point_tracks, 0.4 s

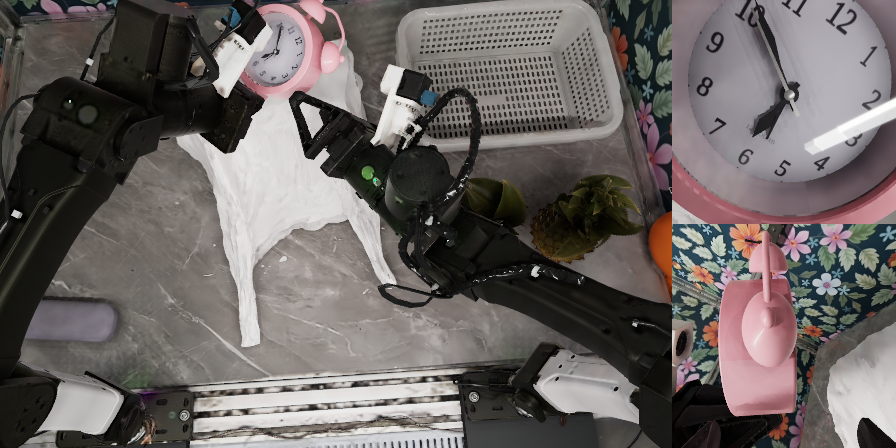R -24 -138 657, -63 -72 27, 40 -1 92, 78. L -103 -150 671, 47 -24 85, 76 59 -26, 10. Camera 894, -1 -31 -95
0: (381.0, 179.4, 0.624)
1: (296.6, 101.1, 0.612)
2: (332.3, 116.3, 0.702)
10: (182.4, 106.9, 0.569)
11: (260.9, 108.2, 0.667)
12: (243.0, 95.0, 0.675)

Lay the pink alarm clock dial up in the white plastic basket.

0: (365.8, 156.6, 0.617)
1: (281.1, 74.8, 0.599)
2: (317.8, 90.4, 0.688)
10: (182.4, 107.0, 0.569)
11: (257.8, 106.0, 0.668)
12: (246.0, 97.4, 0.674)
